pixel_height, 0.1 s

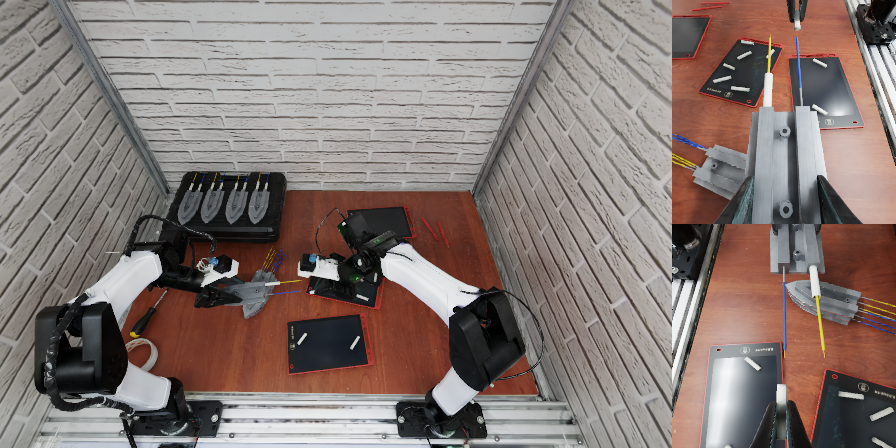R -35 739 389, -67 74 -5, -6 2 100, 5. L -240 755 392, 81 58 5, 7 -1 -100, 42. Camera 910, 1 78 63, 100 -1 0

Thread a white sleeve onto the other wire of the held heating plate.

R317288177501499503495 L237291155500500500458
